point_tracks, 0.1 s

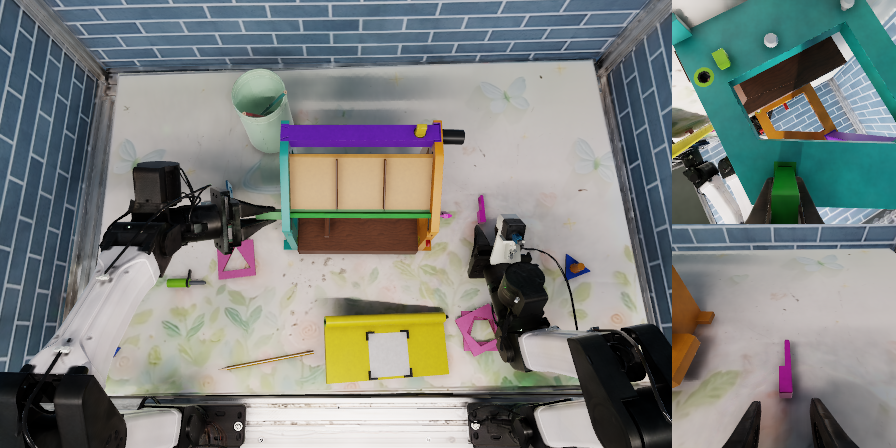R 303 15 846, -1 -76 64, 100 -2 -1, 35. L -119 -16 739, 86 -13 49, -1 -97 -24, 14. Camera 868, -2 -26 -97
0: (504.1, 283.3, 0.769)
1: (474.4, 232.1, 0.846)
2: (502.1, 231.4, 0.846)
10: (197.0, 223.3, 0.681)
11: (267.2, 205.0, 0.735)
12: (268.1, 224.2, 0.743)

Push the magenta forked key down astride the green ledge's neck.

0: (503.1, 281.5, 0.772)
1: (473.6, 230.6, 0.850)
2: (501.7, 229.9, 0.849)
10: (197.1, 223.3, 0.681)
11: (267.3, 206.3, 0.736)
12: (268.1, 222.9, 0.743)
